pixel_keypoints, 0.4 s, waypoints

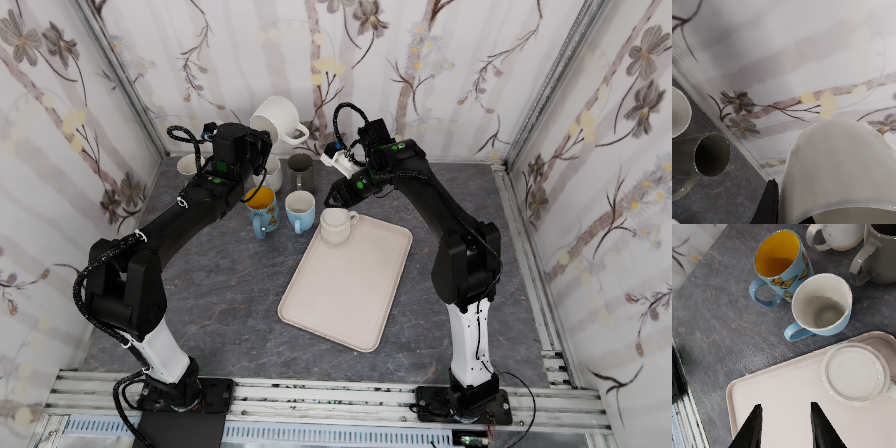R -7 -56 895, -67 34 66, 56 -35 75, 32. L -171 -210 894, 21 -62 76, 38 -66 -65, 9. Camera 921, 0 -56 -83

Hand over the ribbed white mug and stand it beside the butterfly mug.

R539439568509498558515459578 L391358475412343507406351493
